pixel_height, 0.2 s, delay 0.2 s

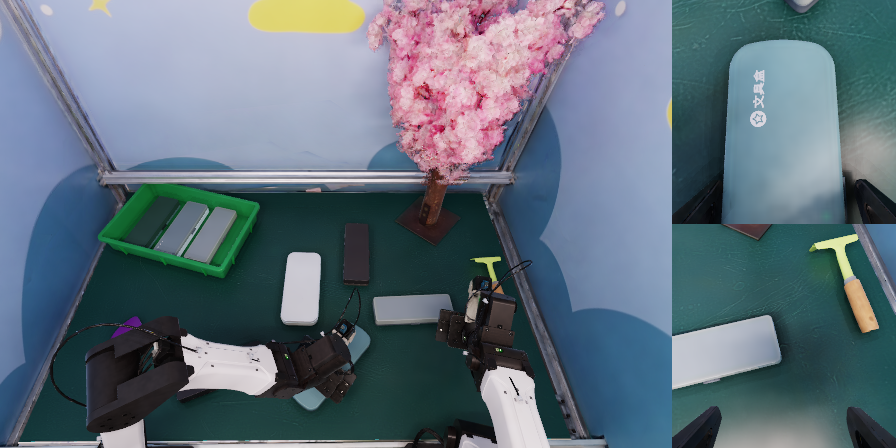R 298 791 388, 13 75 65, 98 0 -19, 92. L 8 875 328, 37 82 43, 77 -1 -64, 92. Camera 891, 1 76 65, 100 -2 0

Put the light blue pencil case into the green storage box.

R466323100500500500500 L332365011500501500500
